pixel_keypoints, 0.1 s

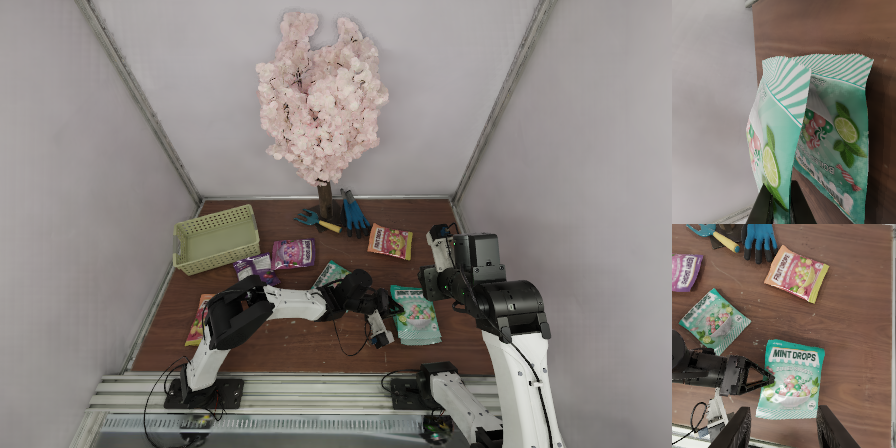R 219 118 628, -9 4 100, 99 -13 9, 46. L 186 257 809, 91 28 30, -41 59 70, 11. Camera 871, -2 -65 -76

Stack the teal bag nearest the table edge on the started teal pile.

R622590500580579499609573500 L527620507560634503563630512
